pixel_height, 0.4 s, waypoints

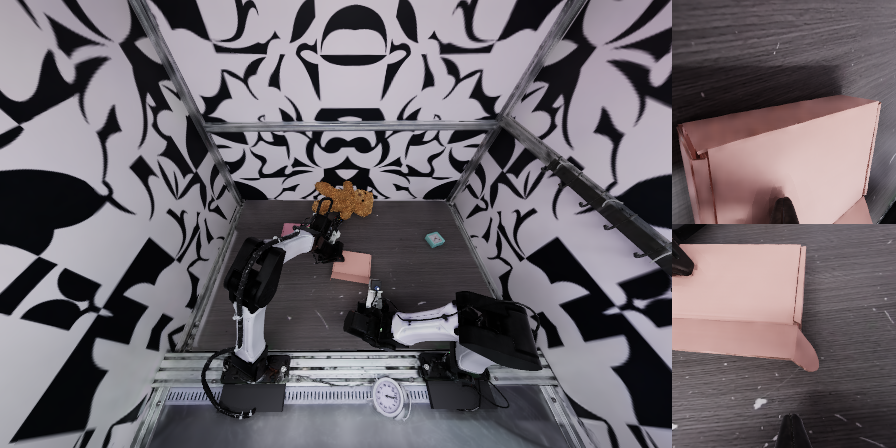R 125 757 263, 2 56 83, 100 5 -6, 0. L 29 747 412, 61 79 5, 79 -60 -13, 0. Camera 802, 0 78 62, 100 0 0

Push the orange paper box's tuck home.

R377289043501475509500 L341260047499499504500
